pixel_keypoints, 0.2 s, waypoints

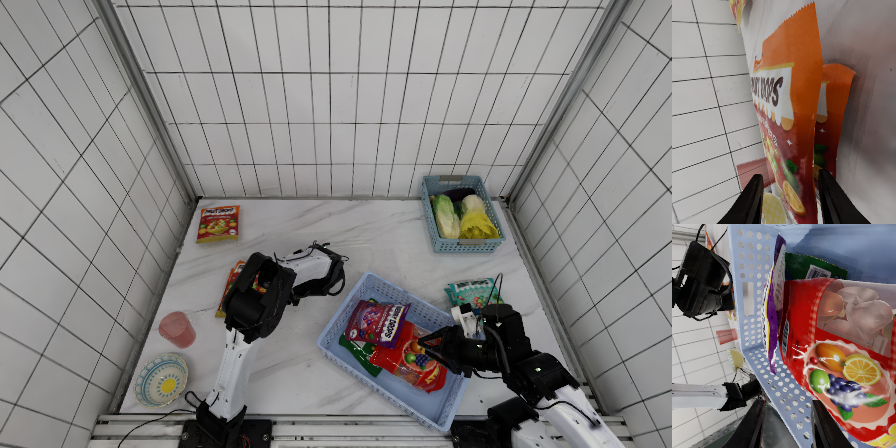R 206 277 767, -72 12 68, 53 72 44, 36. L -192 174 940, -85 13 51, 45 68 58, 36. Camera 890, 0 -65 -76

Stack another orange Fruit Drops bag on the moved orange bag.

R644695499585671498596695502 L471590488447606497431587495
